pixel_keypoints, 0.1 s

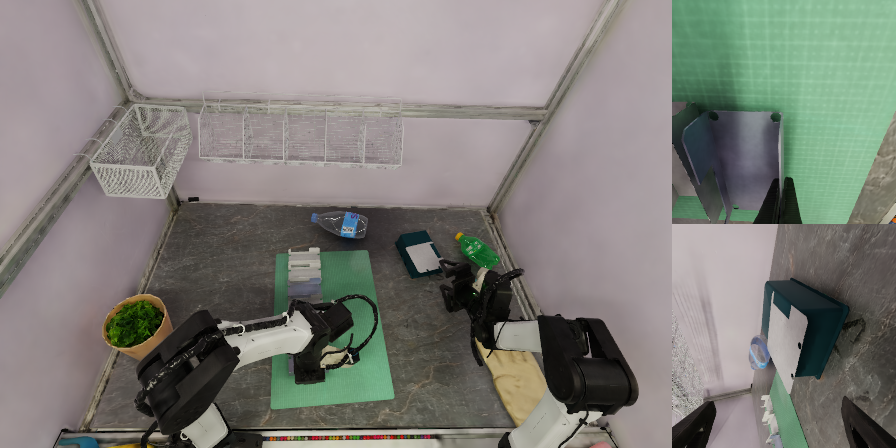R 306 147 949, -35 -42 84, 18 85 50, 92. L -67 357 812, -7 67 74, 11 74 -66, 1. Camera 881, 6 -66 -75

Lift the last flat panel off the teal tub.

R631615518609547505602593516 L473690500473723503472714497
